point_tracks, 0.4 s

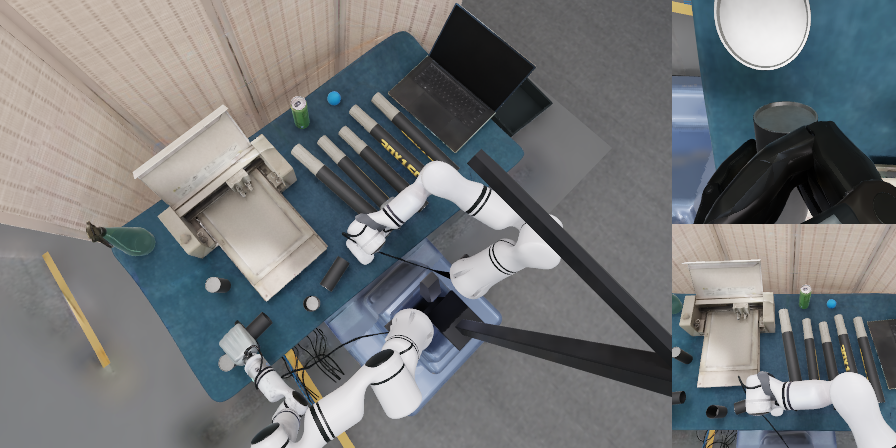R 127 -18 1147, -62 9 78, 61 -58 55, 48, tips -26 92 121, -37 132 138, -36 83 85, -46 84 66, -63 80 59. L -269 347 1109, 14 7 99, -70 -69 15, 47, tips 7 91 121, 21 130 144, 23 80 81, 36 84 68, 53 80 60. Camera 1258, 0 -20 -98
0: (404.7, 214.4, 1.054)
1: (369.9, 224.5, 1.128)
2: (381.4, 212.5, 1.165)
3: (-0.026, 0.092, 0.121)
4: (-0.037, 0.132, 0.138)
5: (-0.036, 0.083, 0.085)
6: (-0.046, 0.084, 0.066)
7: (-0.063, 0.080, 0.059)
10: (232.9, 346.2, 0.990)
11: (242.1, 328.0, 1.114)
12: (256.5, 344.1, 1.104)
13: (0.007, 0.091, 0.121)
14: (0.021, 0.130, 0.144)
15: (0.023, 0.080, 0.081)
16: (0.036, 0.084, 0.068)
17: (0.053, 0.080, 0.060)

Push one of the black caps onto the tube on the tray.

0: (405.5, 203.7, 1.033)
1: (372.7, 218.5, 1.108)
2: (378.1, 209.6, 1.134)
10: (213.5, 342.2, 0.993)
11: (226.9, 327.6, 1.115)
12: (236.0, 338.3, 1.108)
13: (0.007, 0.090, 0.122)
